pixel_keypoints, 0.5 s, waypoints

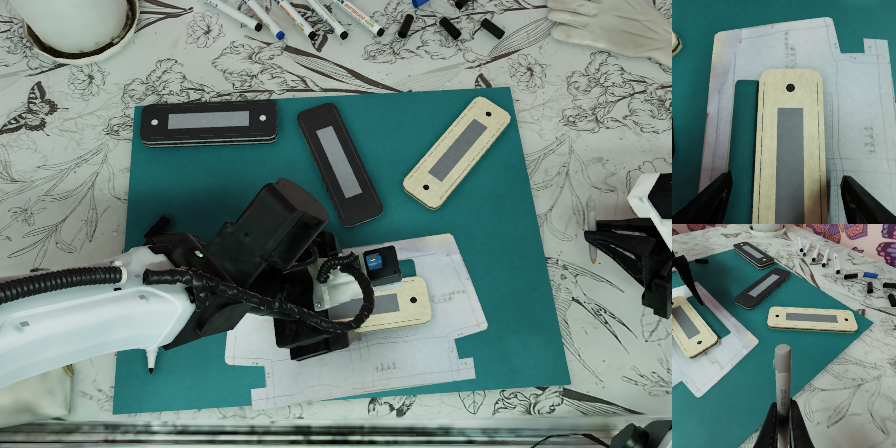R 276 11 653, -71 -30 63, 59 -75 31, 8. L 10 88 699, 59 22 78, 15 92 -37, 77. Camera 712, 0 -39 -92

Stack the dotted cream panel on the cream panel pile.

R875576500758527502766505498 L439602517512693515499564518
